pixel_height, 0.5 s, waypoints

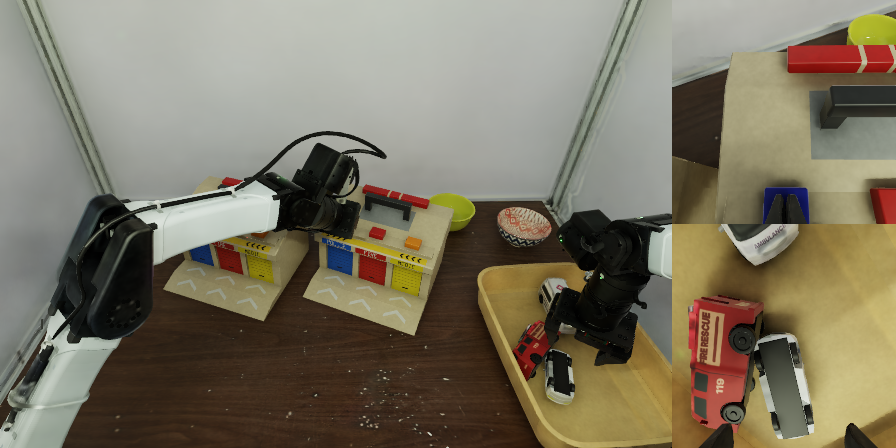R 380 580 411, 5 100 8, 83 0 -55, 61. L 14 515 661, 31 64 70, 91 1 -41, 0. Camera 669, 0 63 78, 100 0 0

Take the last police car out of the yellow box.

R575369058505477510499 L342225137500501499500
